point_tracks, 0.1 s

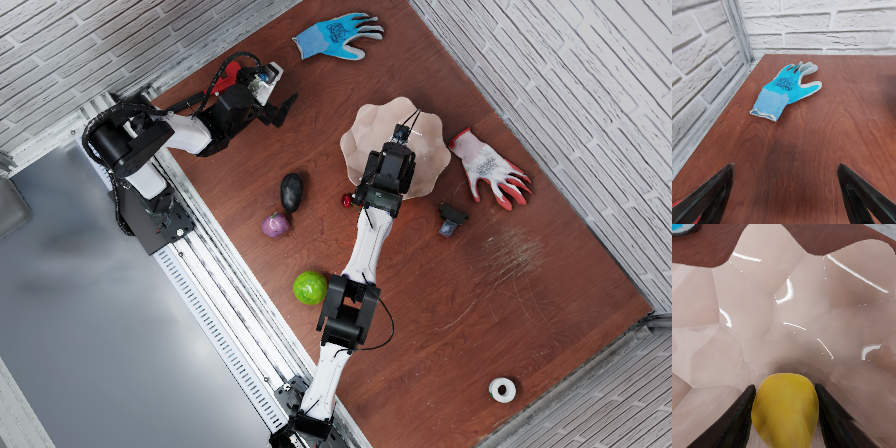R 131 -147 1447, 18 -45 88, 95 29 -5, 52. L -135 -324 1437, 57 -61 55, 75 66 -3, 90. Camera 1443, 0 -16 -99
0: (386.4, 181.1, 1.342)
1: (377.4, 156.9, 1.448)
2: (406.7, 165.8, 1.445)
10: (244.6, 111.0, 1.371)
11: (295.7, 100.2, 1.435)
12: (260.6, 69.2, 1.439)

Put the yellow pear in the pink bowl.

0: (384.9, 179.5, 1.341)
1: (376.8, 155.0, 1.447)
2: (404.4, 163.1, 1.444)
